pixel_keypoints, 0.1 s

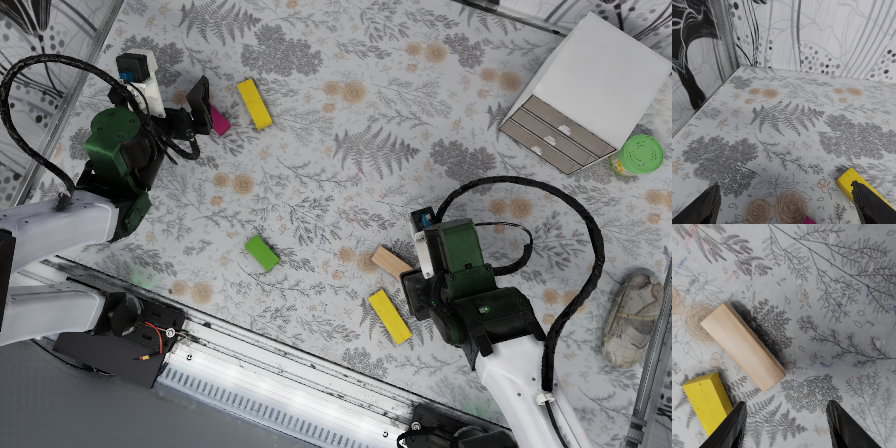R 149 85 697, -4 -7 100, 95 -30 2, 59. L -260 -229 709, 16 -87 46, 99 14 -7, 93. Camera 768, 0 -15 -99

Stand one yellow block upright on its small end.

R573609501543634494587599499
